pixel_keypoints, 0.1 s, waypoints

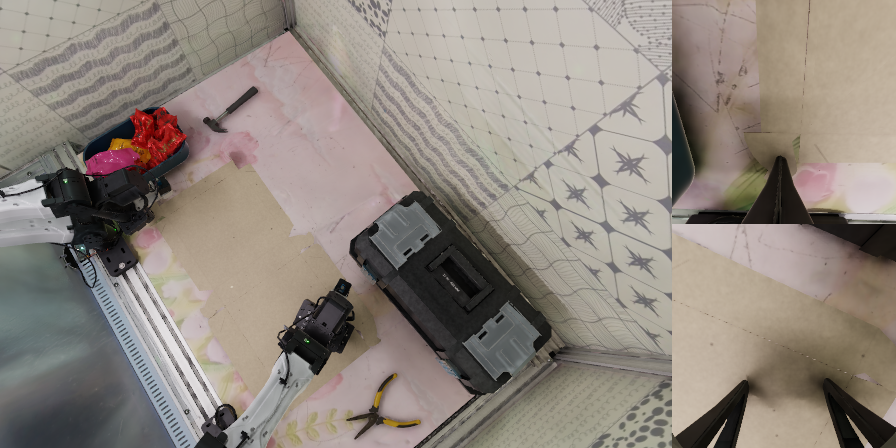R -20 227 894, 14 -1 99, 88 47 -12, 80. L -480 -18 957, 13 15 98, 61 76 -20, 0. Camera 938, 1 -26 -96

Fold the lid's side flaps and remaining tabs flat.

R483662516472626514511658513 L284477504317496504313487503
